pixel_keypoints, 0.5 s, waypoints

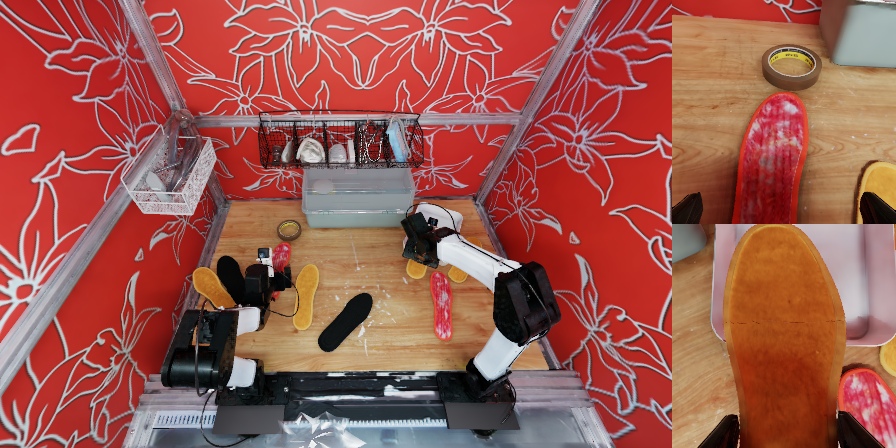R 291 105 933, 22 21 95, 91 32 -28, 60. L -214 152 936, 2 -36 93, 100 -4 -4, 95. Camera 886, 0 -64 -77

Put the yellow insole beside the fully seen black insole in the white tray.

R614494586600498574618509579 L429596500
